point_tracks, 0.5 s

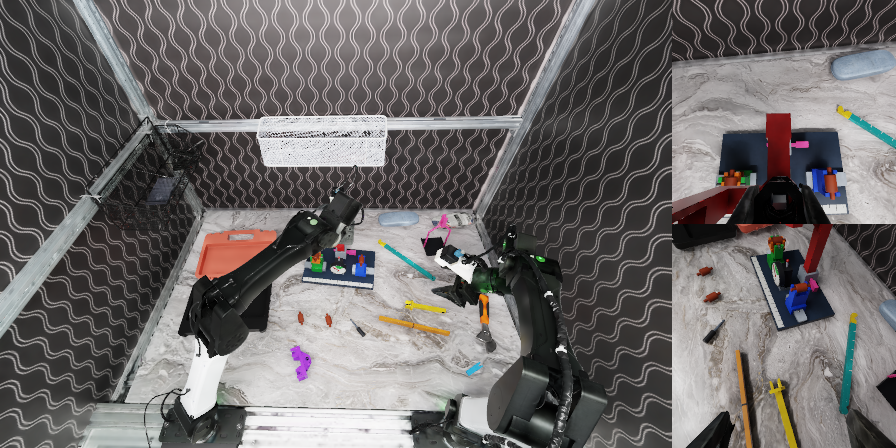R 269 139 728, -62 11 77, 46 -75 48, 74. L 6 13 833, 12 -6 99, 99 8 -11, 29. Camera 870, -3 -66 -75
0: (490.4, 280.4, 0.635)
1: (436.0, 294.4, 0.706)
2: (446.4, 263.4, 0.751)
10: (332.8, 232.5, 0.714)
11: (346.5, 229.3, 0.830)
12: (329.8, 227.9, 0.835)

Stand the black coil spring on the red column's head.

0: (490.4, 280.3, 0.635)
1: (436.0, 294.5, 0.706)
2: (446.4, 263.4, 0.751)
10: (332.4, 231.9, 0.709)
11: (341.4, 228.3, 0.826)
12: (334.5, 227.7, 0.829)
